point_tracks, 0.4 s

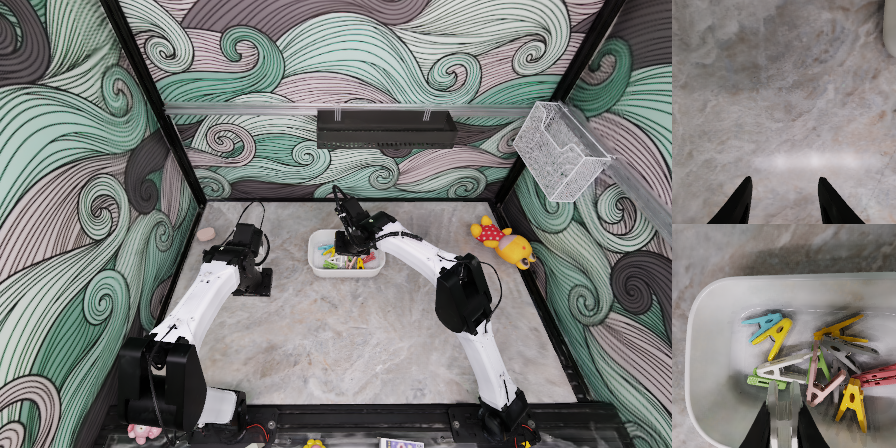R 25 77 961, -28 28 92, 96 10 26, 18. L -208 173 833, 0 41 91, 100 2 0, 47. Camera 872, 1 -65 -76
0: (357.2, 240.1, 0.850)
1: (338.1, 248.6, 0.956)
2: (349.9, 249.6, 0.966)
10: (246.6, 277.0, 0.724)
11: (270.7, 288.9, 0.833)
12: (245.6, 288.4, 0.833)

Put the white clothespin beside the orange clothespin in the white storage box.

0: (355.4, 235.0, 0.846)
1: (336.8, 242.3, 0.952)
2: (342.9, 242.9, 0.958)
10: (245.4, 279.9, 0.718)
11: (269.8, 291.3, 0.828)
12: (243.9, 291.3, 0.827)
